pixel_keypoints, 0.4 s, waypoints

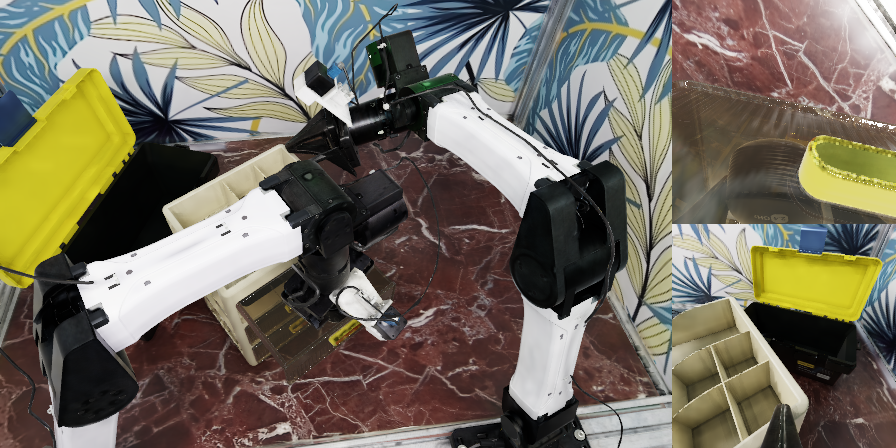R -61 -116 686, -94 27 19, -11 -80 59, 0. L -7 107 660, 4 51 86, -64 67 -37, 68. Camera 774, 0 -60 -80

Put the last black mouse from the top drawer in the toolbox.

R536353508461398516462385516 L489555502482629513503593491
